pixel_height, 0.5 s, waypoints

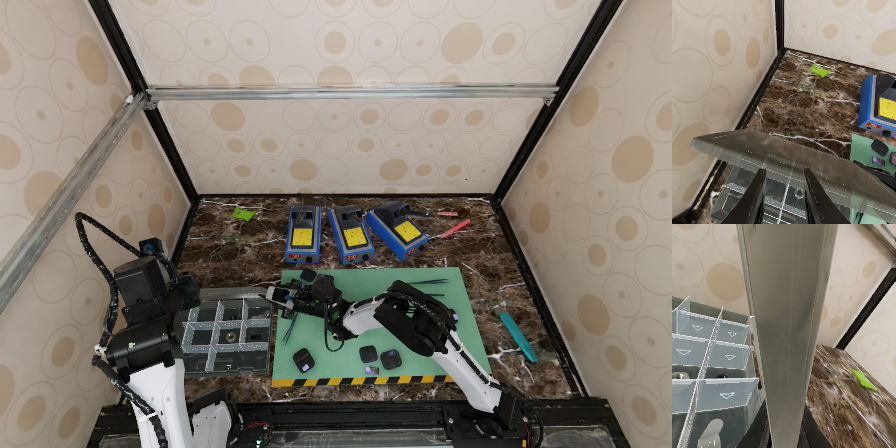R -185 799 415, -96 1 26, 24 -39 89, 14. L -329 608 339, -28 61 74, 94 0 35, 27. Camera 898, 1 77 63, 100 -1 0

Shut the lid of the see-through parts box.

R265303088514489493540 L177282290500500500499
